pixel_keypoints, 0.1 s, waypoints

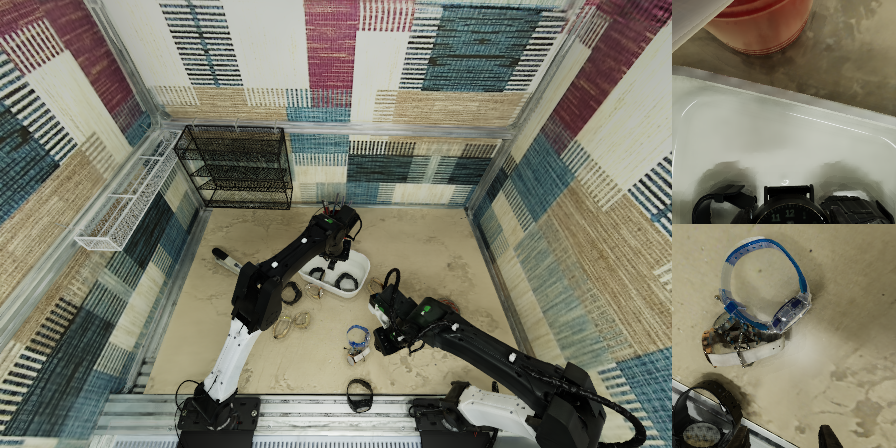R 129 327 750, -25 58 78, 88 -19 43, 36. L -3 104 933, 4 36 93, 98 17 -10, 38. Camera 894, 2 -62 -78

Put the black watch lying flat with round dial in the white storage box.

R566681462537716441549688469 L495527489500544492495542488
